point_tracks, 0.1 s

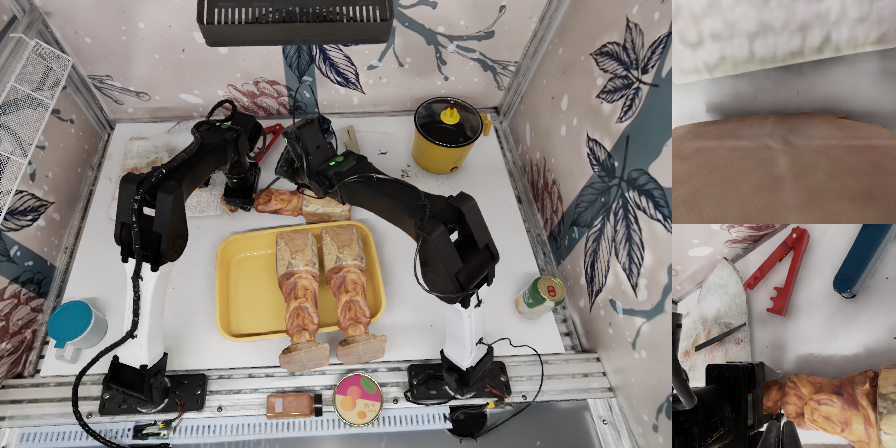R -103 -127 901, -44 -19 88, 80 36 48, 1. L -219 -65 1022, 0 43 90, 9 -90 43, 53. Camera 883, 1 -50 -86
0: (310.5, 170.7, 0.796)
1: (285.4, 164.5, 0.896)
2: (293.6, 168.7, 0.906)
10: (238.2, 171.9, 0.914)
11: (251.1, 185.6, 1.038)
12: (245.7, 210.9, 1.006)

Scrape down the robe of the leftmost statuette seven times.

0: (320.6, 172.3, 0.799)
1: (294.6, 166.4, 0.899)
2: (302.3, 170.2, 0.909)
10: (238.2, 171.9, 0.914)
11: (249.6, 192.5, 1.029)
12: (247.3, 203.6, 1.015)
